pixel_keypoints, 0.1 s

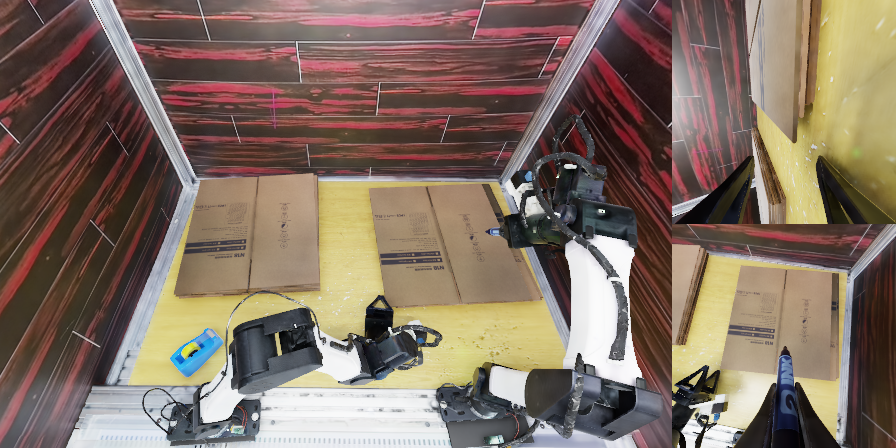R 371 14 714, -8 6 99, 99 -12 9, 18. L 117 225 875, 18 -49 86, 3 87 49, 64. Camera 874, -1 -61 -79

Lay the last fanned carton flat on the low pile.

R710506500666510501674509499 L542678505544643507546605503
